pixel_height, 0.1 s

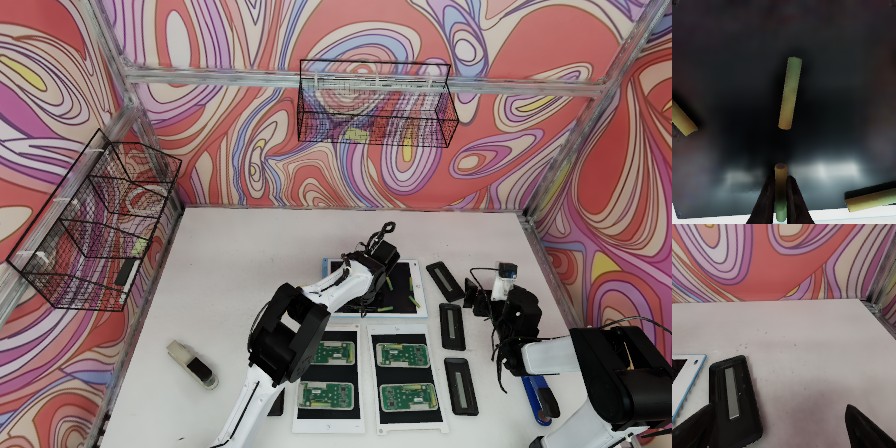R 406 800 514, 2 33 95, 100 2 -3, 91. L 91 874 496, 1 97 25, 100 1 -8, 7. Camera 894, 2 75 66, 100 -3 0

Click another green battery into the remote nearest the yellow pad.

R486284095 L359302050497545505493
